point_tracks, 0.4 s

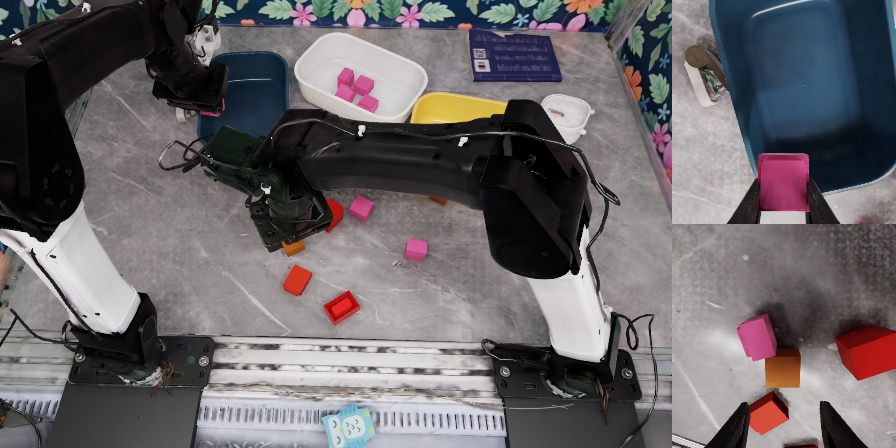R -67 14 703, -6 34 94, 90 -39 21, 51. L -212 -198 755, 5 17 98, 99 15 -8, 31. Camera 693, 0 -48 -88
0: (290.4, 202.9, 0.591)
1: (271.6, 241.9, 0.696)
2: (313.3, 224.0, 0.710)
10: (180.5, 68.6, 0.637)
11: (223.6, 107.1, 0.753)
12: (194.1, 103.1, 0.757)

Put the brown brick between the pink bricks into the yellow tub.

0: (289.8, 210.0, 0.614)
1: (271.1, 246.7, 0.719)
2: (311.9, 229.1, 0.734)
10: (180.2, 68.1, 0.636)
11: (219.8, 105.9, 0.752)
12: (197.5, 102.9, 0.755)
